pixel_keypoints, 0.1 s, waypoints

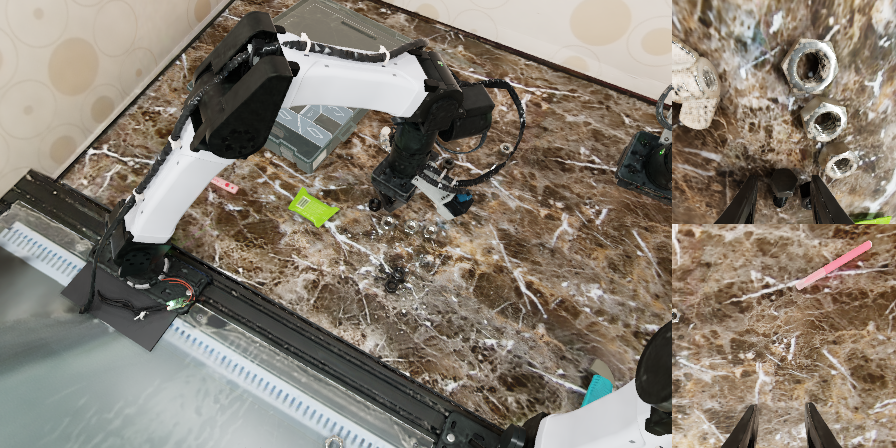R 428 -61 646, 20 9 98, 88 42 -22, 31. L 103 -46 777, -6 53 85, -60 66 -46, 36. Camera 696, 0 -45 -89

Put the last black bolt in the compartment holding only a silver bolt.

R845408500784426499817446501 L573393508550480505568445509
